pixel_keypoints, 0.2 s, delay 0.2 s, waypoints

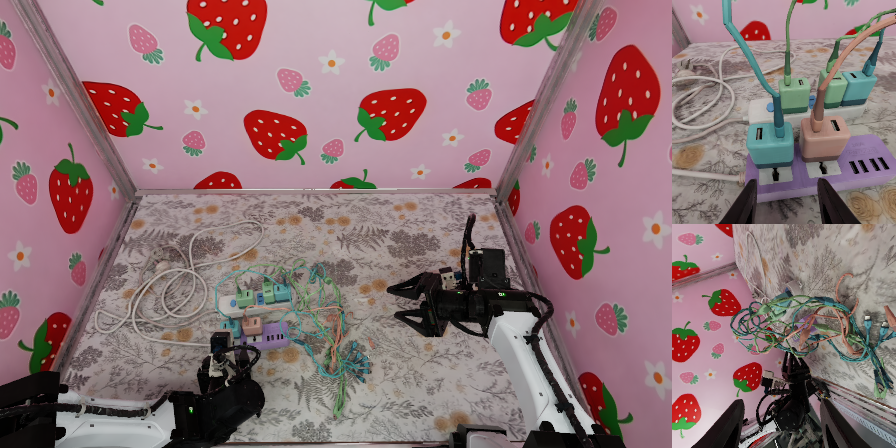R 122 155 770, -83 7 55, 29 90 32, 58. L -221 268 839, -5 -50 87, 100 -1 6, 45. Camera 887, 0 -65 -76

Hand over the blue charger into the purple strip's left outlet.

R622621501557590499566643501 L382774459408692461377696460
